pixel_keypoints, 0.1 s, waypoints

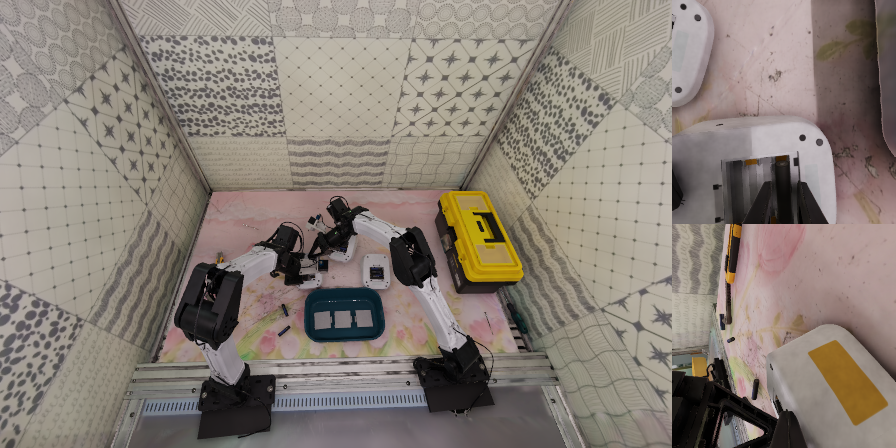R -87 111 967, -77 60 21, 39 18 90, 0. L -97 178 936, 42 42 81, -1 89 -45, 18. Camera 902, 2 -61 -80

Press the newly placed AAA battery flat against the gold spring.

R501519504475548508478548508 L454557473473576484472564477
